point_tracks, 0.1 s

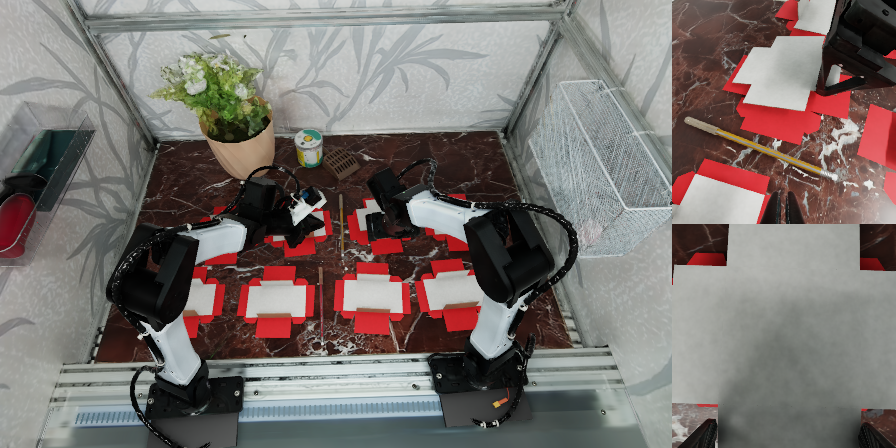R 137 18 996, -1 22 98, 99 -11 4, 79. L -42 1 953, 78 1 62, 39 77 -51, 2. Camera 903, -2 -54 -84
0: (396.3, 220.5, 0.879)
1: (369.7, 232.9, 0.994)
2: (407.5, 228.9, 0.998)
10: (276.4, 223.8, 0.879)
11: (320.5, 227.9, 0.948)
12: (317.3, 221.1, 0.959)

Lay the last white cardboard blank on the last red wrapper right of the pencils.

0: (395.7, 221.5, 0.881)
1: (370.0, 234.1, 0.996)
2: (406.0, 230.2, 1.000)
10: (276.3, 223.8, 0.879)
11: (320.6, 228.0, 0.948)
12: (317.3, 221.1, 0.959)
